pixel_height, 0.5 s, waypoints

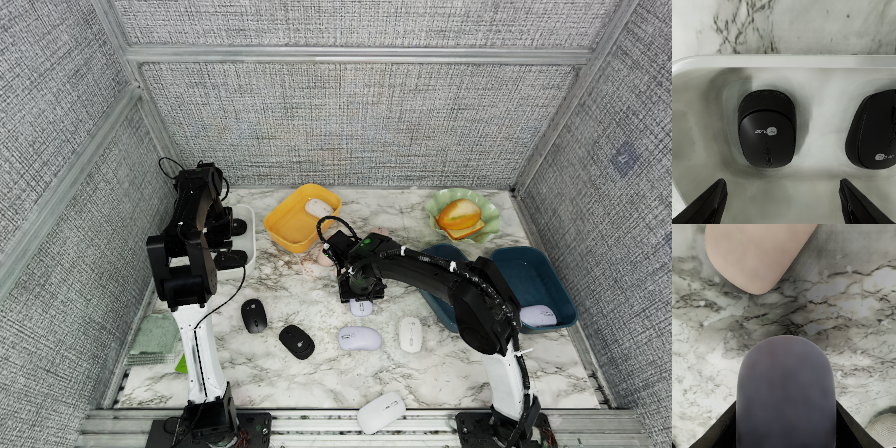R 66 827 432, 0 99 14, 99 -2 13, 58. L -306 792 583, 0 100 4, -18 -4 98, 79. Camera 881, 1 77 63, 100 -1 0

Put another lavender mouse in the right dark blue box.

R361290090501500501481 L224242101495500499501
